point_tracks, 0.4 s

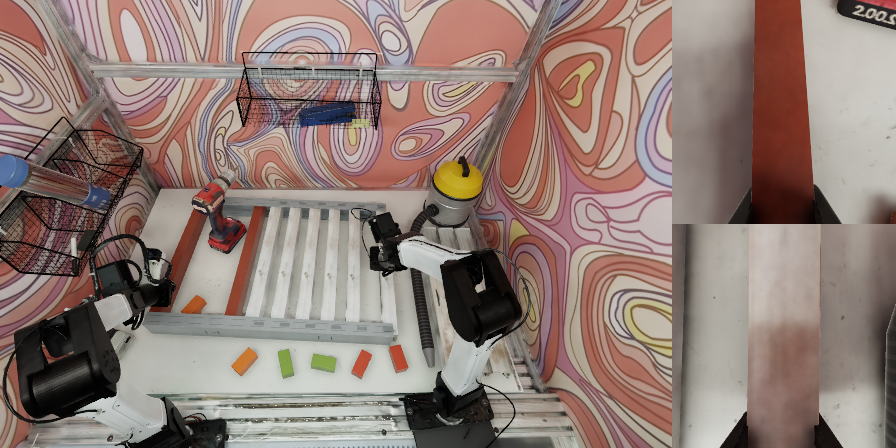R 147 113 976, 3 23 97, 100 0 -3, 35. L -474 175 918, 2 -4 100, 100 4 -2, 30. Camera 872, 1 -63 -77
0: (390.1, 256.5, 0.859)
1: (375.7, 261.8, 0.977)
2: (394.2, 261.9, 0.975)
10: (141.4, 297.4, 0.798)
11: (176.4, 286.4, 0.918)
12: (158.9, 285.6, 0.919)

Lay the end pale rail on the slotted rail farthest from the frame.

0: (396.5, 254.9, 0.861)
1: (391.8, 259.1, 0.978)
2: (398.6, 259.3, 0.975)
10: (143.5, 300.7, 0.805)
11: (173.2, 291.1, 0.925)
12: (166.3, 291.0, 0.926)
